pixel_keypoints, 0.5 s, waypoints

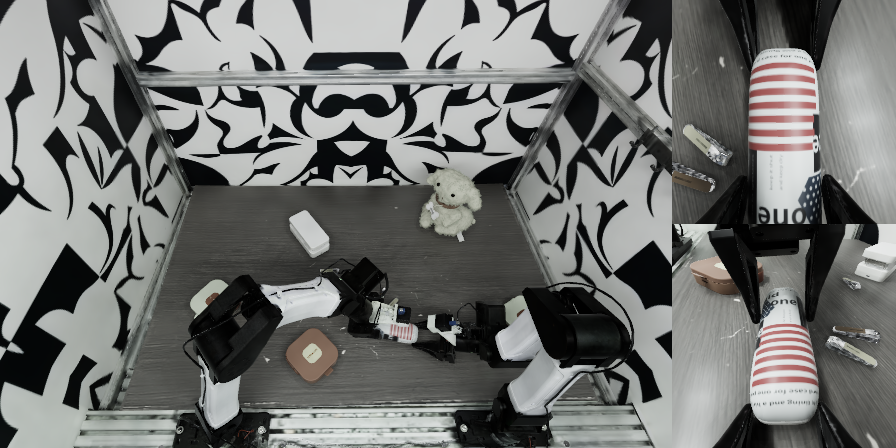R 209 285 883, -91 4 40, 22 -80 56, 44. L 108 258 880, 51 54 67, -21 83 -51, 50. Camera 885, 1 -63 -78

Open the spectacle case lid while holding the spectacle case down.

R632674500582673516582661489 L518656469543659508545643469
